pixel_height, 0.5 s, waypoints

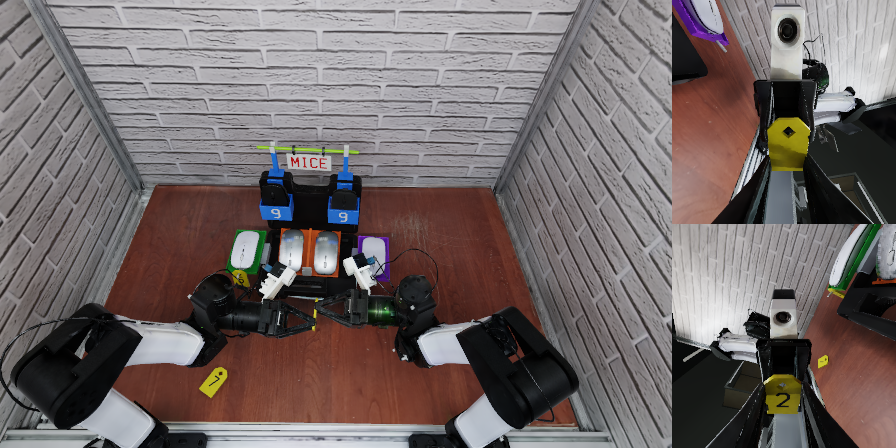R -18 692 349, -100 -1 5, 0 95 31, 35. L -43 701 320, 100 3 -9, 0 -95 -31, 35. Camera 881, 1 77 63, 100 -2 0

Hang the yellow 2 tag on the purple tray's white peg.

R322308188500500500495 L309323181500500499517
